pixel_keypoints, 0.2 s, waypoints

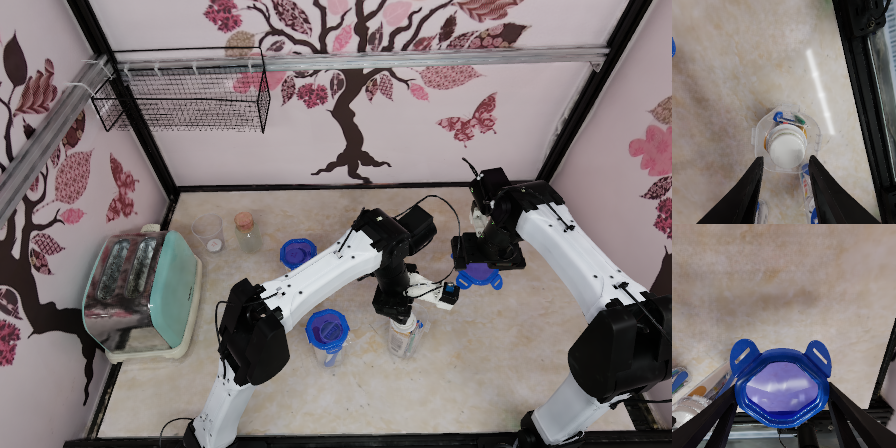R 302 89 821, 3 51 86, 100 0 -3, 86. L 137 171 782, 31 68 66, -32 73 -60, 47. Camera 882, -2 -64 -77

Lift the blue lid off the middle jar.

R660522500619562500663563500 L556575505565647507571609502
